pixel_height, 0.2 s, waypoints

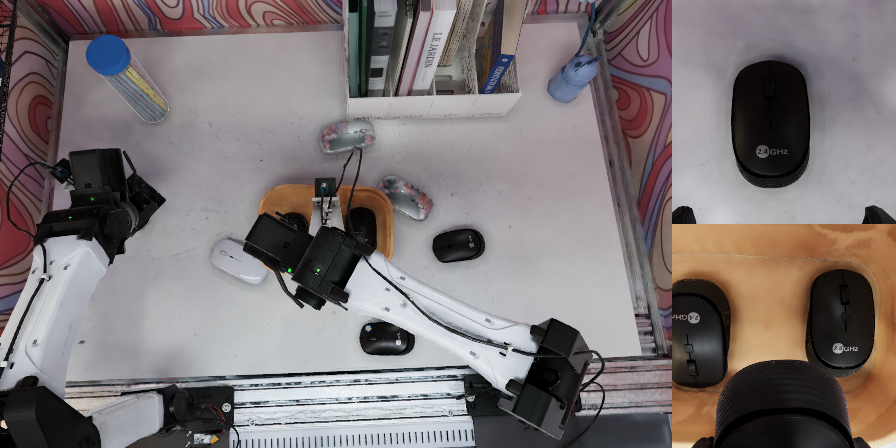R -9 708 117, 4 95 30, 100 -5 1, 59. L -368 745 191, -33 89 30, 65 -1 76, 82. Camera 834, 0 97 22, 100 0 0

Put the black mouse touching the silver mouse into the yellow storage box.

R327241131507501505459 L124212090501499502501
